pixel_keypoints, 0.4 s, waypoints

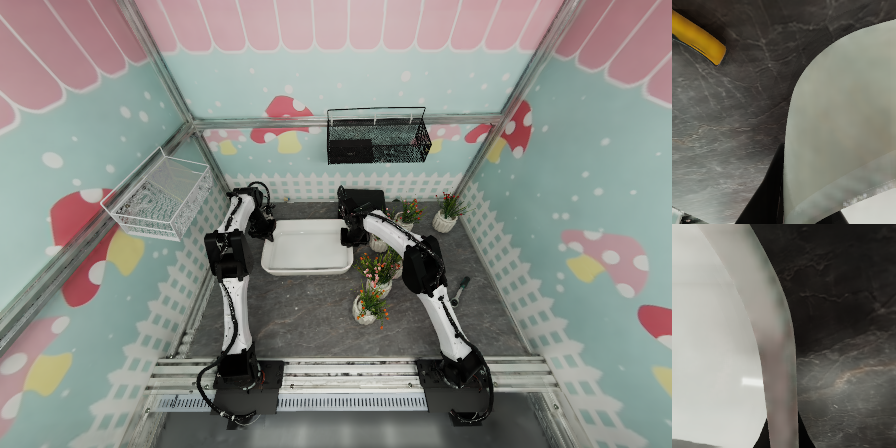R 55 90 896, -17 50 85, 98 9 15, 5. L -279 68 904, 18 68 71, 98 -12 -13, 5. Camera 796, 0 -63 -77

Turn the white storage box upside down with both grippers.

R522504420512511447515511445 L415482398432502436429502434
